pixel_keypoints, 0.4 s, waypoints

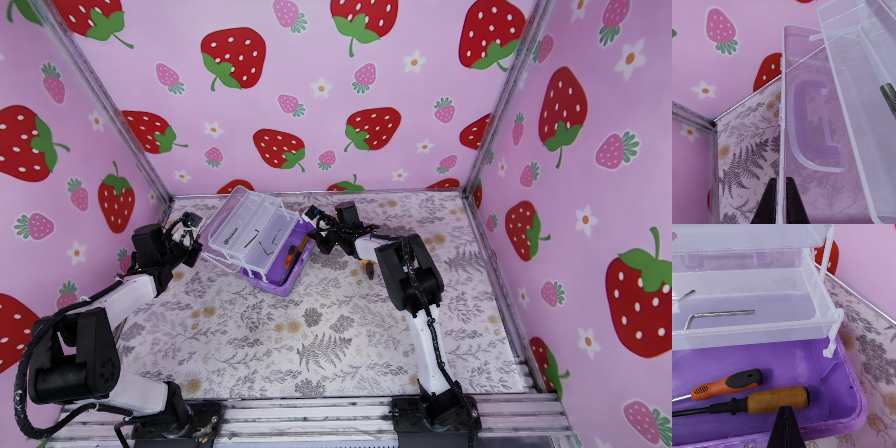R -79 34 1021, -76 -1 66, 47 -71 52, 0. L -408 37 934, 10 -38 92, 86 51 11, 7. Camera 900, -3 -63 -78

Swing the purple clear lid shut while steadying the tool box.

R504520503475522504478516504 L355550456372514454367508448
